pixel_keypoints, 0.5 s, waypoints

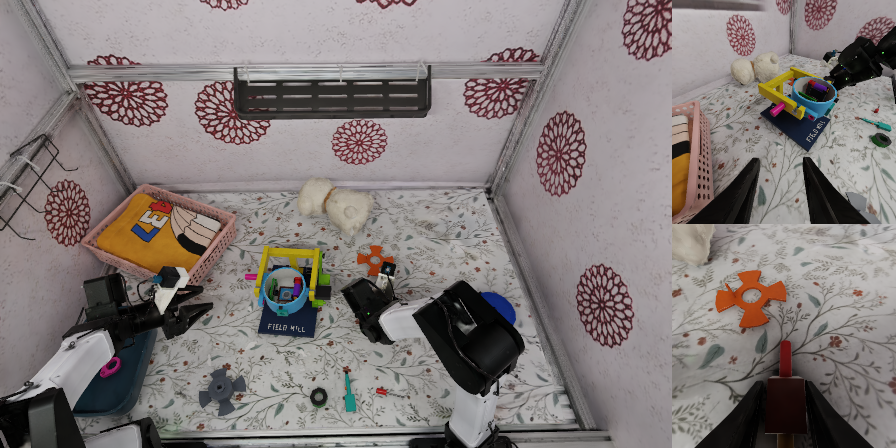R 117 198 990, 22 -7 97, 95 24 -19, 41. L -292 163 838, 75 -18 63, 59 61 -53, 44. Camera 900, 0 -65 -76

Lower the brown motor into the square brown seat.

R540636502539613500553619504 L308640500374630498360595502
